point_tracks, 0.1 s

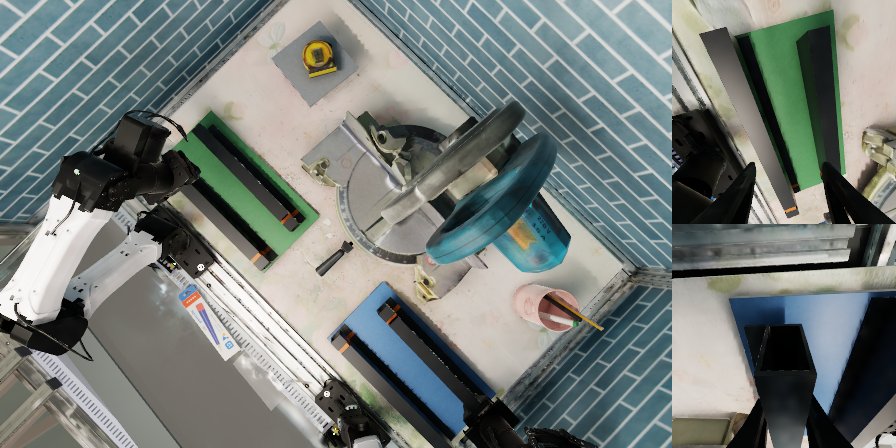R 310 406 808, -8 -5 100, -72 69 -2, 30. L -321 -99 759, 12 -13 98, 84 -51 -17, 59. Camera 909, 0 -5 -100
0: (501.5, 438.0, 0.688)
1: (480.8, 396.0, 0.808)
2: (465.0, 411.5, 0.807)
10: (149.3, 178.0, 0.641)
11: (199.5, 167.7, 0.753)
12: (170.7, 187.4, 0.766)

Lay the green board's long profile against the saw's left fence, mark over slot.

0: (499.4, 437.8, 0.688)
1: (472.3, 399.4, 0.807)
2: (466.2, 405.9, 0.807)
10: (143.1, 166.4, 0.676)
11: (188.1, 167.6, 0.796)
12: (162.7, 192.0, 0.795)
